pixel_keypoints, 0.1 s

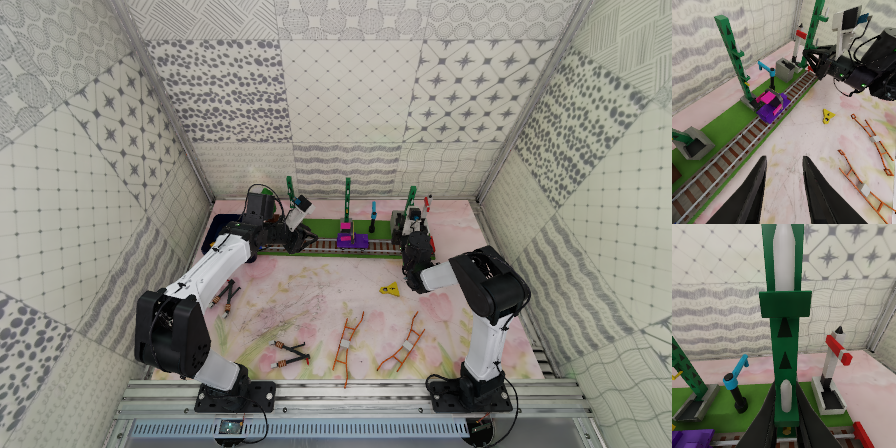R 235 -17 953, 5 -73 68, 100 4 -2, 16. L -75 32 825, 70 5 72, 59 54 -61, 38. Camera 878, 0 -64 -76

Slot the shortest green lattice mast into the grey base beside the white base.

R574528514566486509571487509 L440515500479524503470509497
